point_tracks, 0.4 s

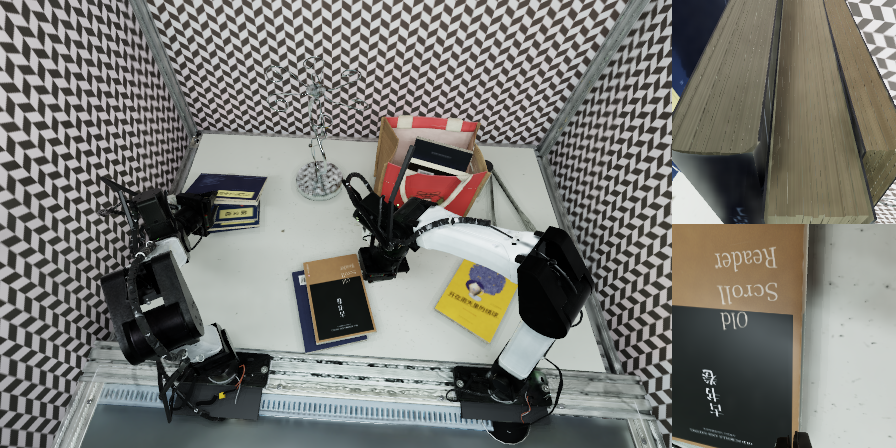R 83 125 847, -24 58 78, 95 -4 31, 0. L -302 -61 906, 31 -51 80, 3 -84 -54, 23. Camera 867, 0 -55 -83
0: (390.1, 251.0, 0.753)
1: (367.9, 278.4, 0.844)
2: (375.8, 277.7, 0.850)
10: (182.5, 224.0, 0.810)
11: (212.3, 191.3, 0.894)
12: (215.0, 206.7, 0.918)

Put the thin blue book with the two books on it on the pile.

0: (390.2, 251.2, 0.753)
1: (367.9, 278.5, 0.844)
2: (375.9, 277.8, 0.850)
10: (177.0, 212.5, 0.820)
11: (194.0, 177.6, 0.902)
12: (195.9, 184.2, 0.915)
